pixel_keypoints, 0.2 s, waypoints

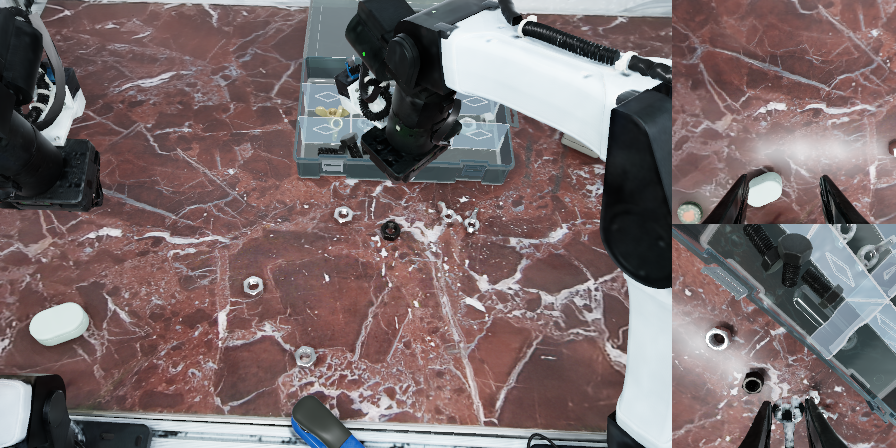R 81 -70 771, -5 38 92, 75 -59 28, 21. L -291 -30 684, 2 27 96, 100 4 -3, 49. Camera 708, 0 -53 -85

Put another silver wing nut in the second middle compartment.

R569263536544335544565327532 L185400501273462500208459501
